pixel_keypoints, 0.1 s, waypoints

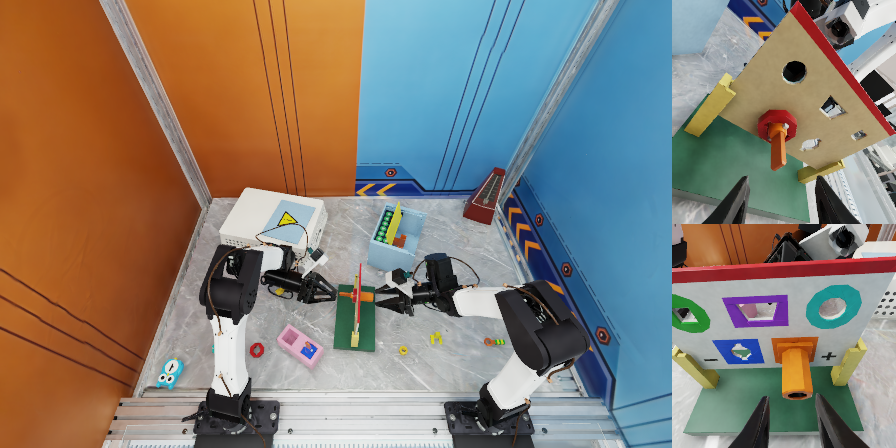R 124 208 875, -94 17 30, 7 -75 65, 36. L -12 200 885, 95 30 -3, -7 10 -99, 50. Camera 900, 0 -64 -77

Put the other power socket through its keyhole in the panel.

R587603501544625497543594504 L454585498493610494495597504
